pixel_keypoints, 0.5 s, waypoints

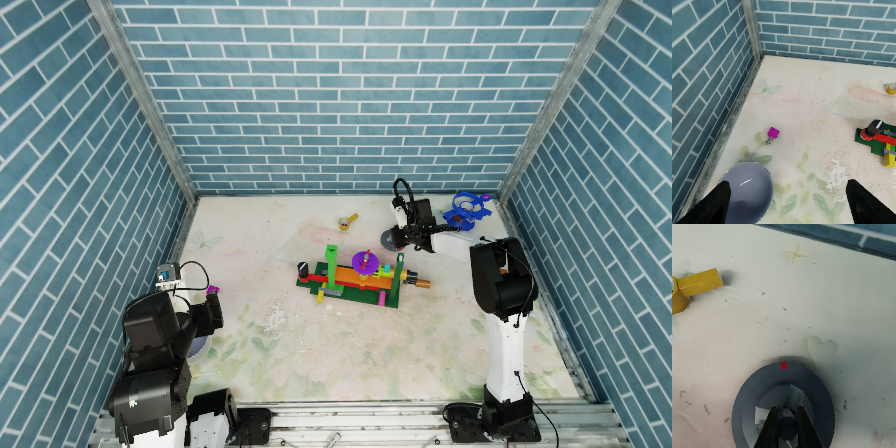R 196 28 1083, -26 -2 97, 93 -29 24, 13. L -288 150 666, -18 -32 93, 98 -15 13, 83. Camera 903, 1 -64 -77

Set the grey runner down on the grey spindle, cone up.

R561490411544488425550487421 L341667500382604499332617500
